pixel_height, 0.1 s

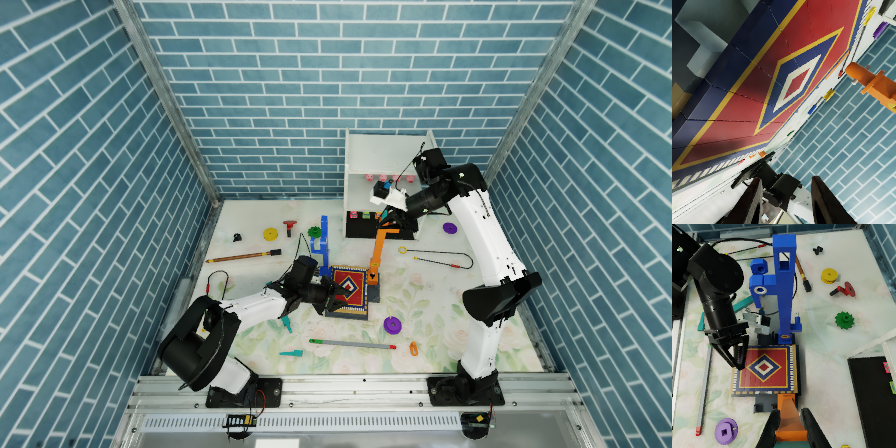R 123 569 467, -71 71 7, 9 0 100, 16. L 34 801 361, 84 53 12, 34 -70 63, 36. Camera 892, 0 78 63, 100 0 0

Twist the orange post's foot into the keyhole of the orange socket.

R381224322500500501484 L346298090500500500501
